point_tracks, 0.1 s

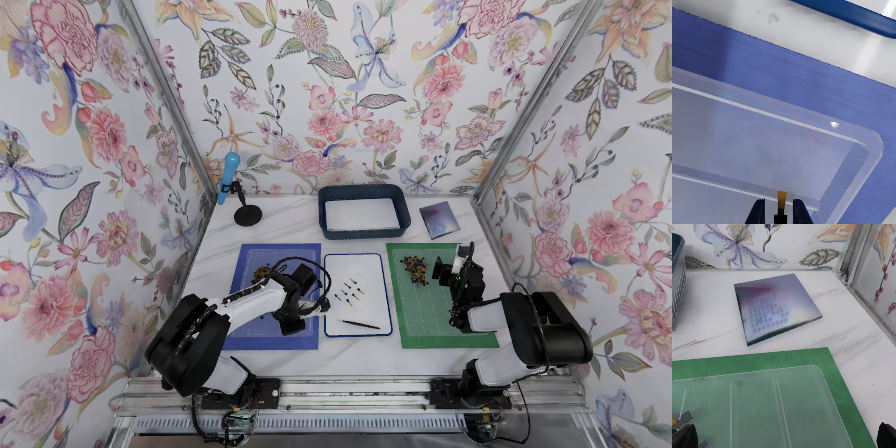R 389 124 926, 21 -52 83, 98 10 -19, 94. L -129 306 853, 0 64 77, 32 73 -60, 15. Camera 873, 1 -64 -76
0: (460.0, 287.5, 0.827)
1: (436.2, 259.7, 0.937)
2: (472.7, 263.9, 0.916)
10: (288.4, 308.9, 0.760)
11: (294.8, 330.5, 0.842)
12: (292.2, 319.6, 0.863)

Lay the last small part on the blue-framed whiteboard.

0: (460.0, 287.4, 0.827)
1: (436.2, 259.6, 0.937)
2: (472.8, 263.8, 0.916)
10: (286.9, 310.0, 0.762)
11: (293.4, 331.9, 0.843)
12: (290.8, 320.6, 0.865)
